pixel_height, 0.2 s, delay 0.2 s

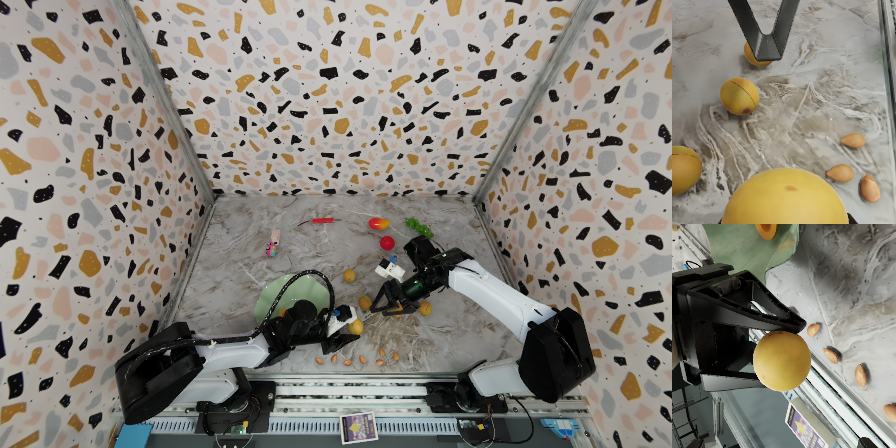R 127 712 310, -75 61 -26, 59 79 18, 65. L 55 775 282, 89 39 22, 24 -2 -97, 45. Camera 876, 1 76 65, 100 -1 0

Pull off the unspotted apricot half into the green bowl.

R374313158498500504501 L354325118504491491498
